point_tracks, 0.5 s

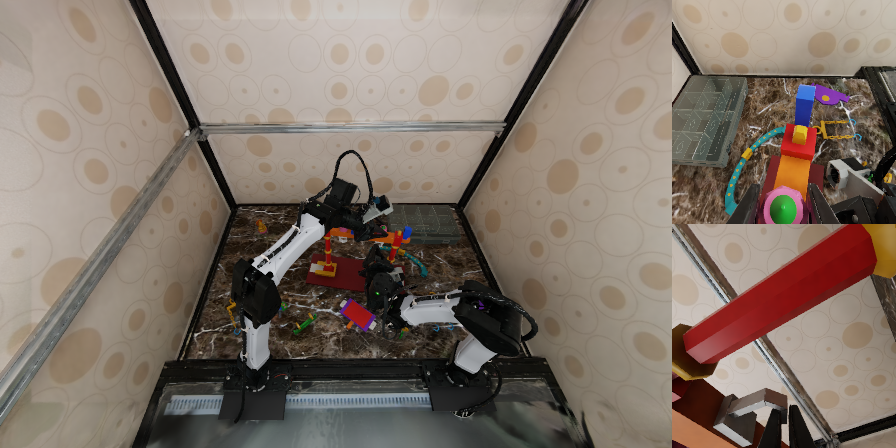R 131 82 808, 9 -78 62, -53 49 69, 3. L 144 18 754, 88 27 39, 4 78 -62, 28. Camera 897, 0 -65 -76
0: (376.0, 282.1, 0.733)
1: (377.8, 247.1, 0.800)
2: (373.3, 250.1, 0.816)
10: (349.2, 219.3, 0.707)
11: (383.8, 236.2, 0.739)
12: (381.2, 223.9, 0.769)

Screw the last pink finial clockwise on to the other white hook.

0: (375.9, 282.1, 0.733)
1: (377.4, 247.4, 0.801)
2: (373.6, 249.9, 0.815)
10: (349.4, 218.7, 0.714)
11: (383.8, 236.2, 0.743)
12: (382.1, 225.3, 0.770)
